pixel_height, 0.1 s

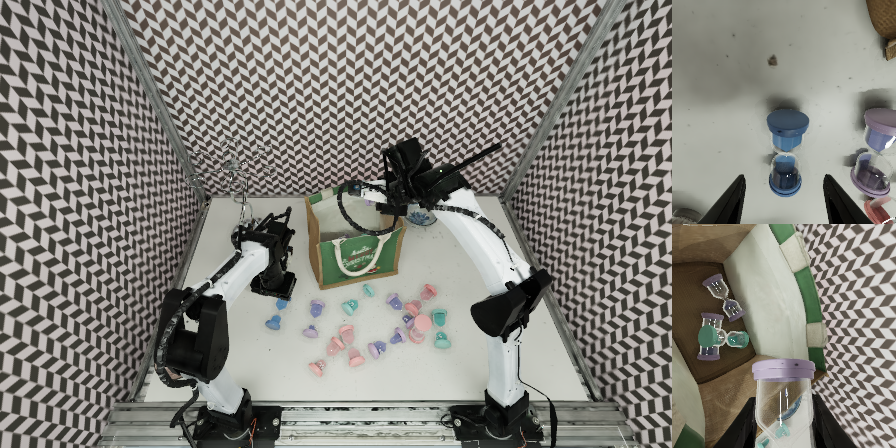R 106 589 568, -31 75 58, 8 -59 81, 35. L -170 799 403, -1 100 2, 97 2 -24, 58. Camera 883, -1 77 63, 100 1 0

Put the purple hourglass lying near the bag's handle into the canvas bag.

R380198294500500500483 L278296082498501499501
